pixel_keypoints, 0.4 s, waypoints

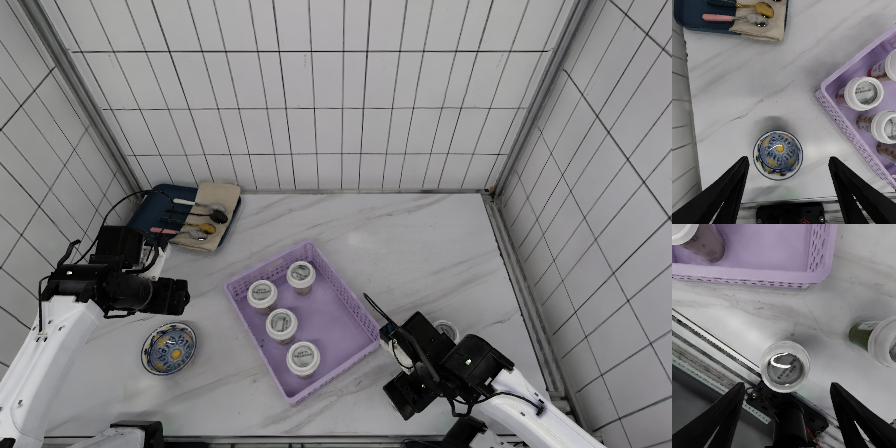R 147 311 739, -15 47 87, 80 -46 38, 88. L -353 152 781, 4 27 96, 100 7 -6, 85. Camera 889, 0 -64 -77

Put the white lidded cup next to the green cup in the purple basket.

R590742568549777559589725558 L298601500356613500305607500
